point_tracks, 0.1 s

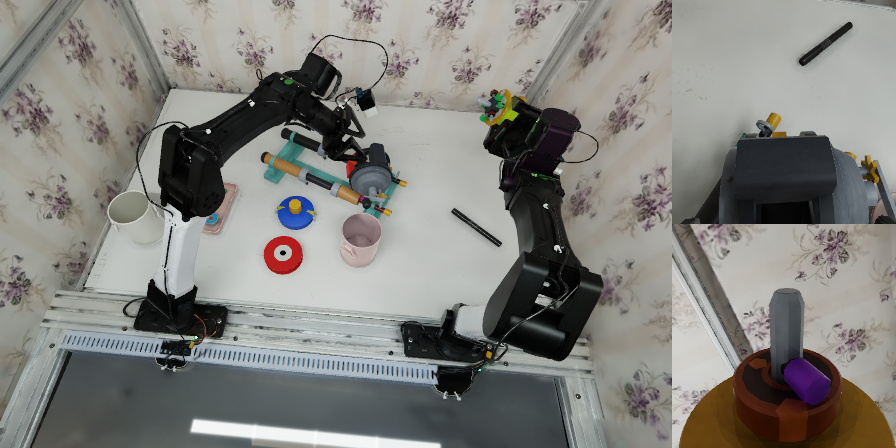R 365 -236 771, 5 -75 66, -36 60 71, 60. L 59 -185 842, 78 38 50, 0 80 -60, 77. Camera 839, 2 -50 -87
0: (522.5, 148.0, 0.691)
1: (519.7, 98.1, 0.742)
2: (493.8, 128.6, 0.799)
10: (320.0, 118.3, 0.782)
11: (361.8, 159.6, 0.813)
12: (360.2, 131.8, 0.871)

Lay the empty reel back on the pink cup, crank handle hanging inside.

0: (522.6, 148.0, 0.691)
1: (518.5, 99.6, 0.745)
2: (494.9, 127.3, 0.796)
10: (320.0, 118.2, 0.782)
11: (361.9, 159.5, 0.813)
12: (360.3, 131.6, 0.871)
